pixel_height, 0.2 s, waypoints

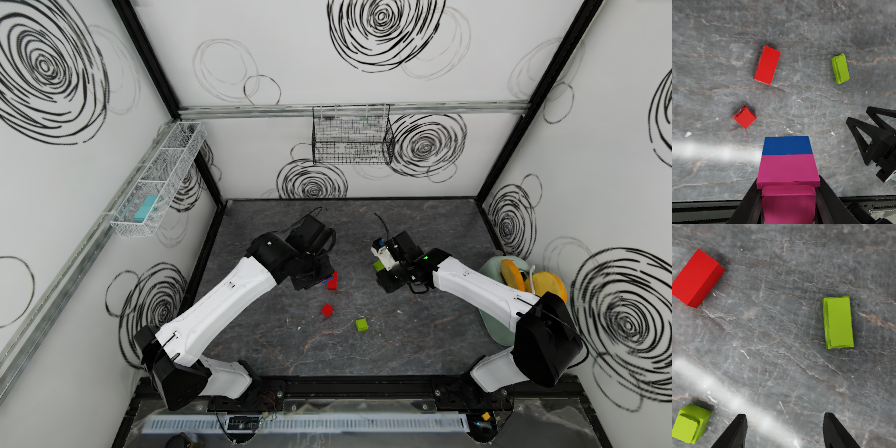R 149 767 419, -26 90 36, 84 3 54, 50. L -44 641 362, 27 90 34, 88 -37 29, 30. Camera 885, -1 77 64, 100 1 0

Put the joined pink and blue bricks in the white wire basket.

R377281111493494496501 L309266275513501499470
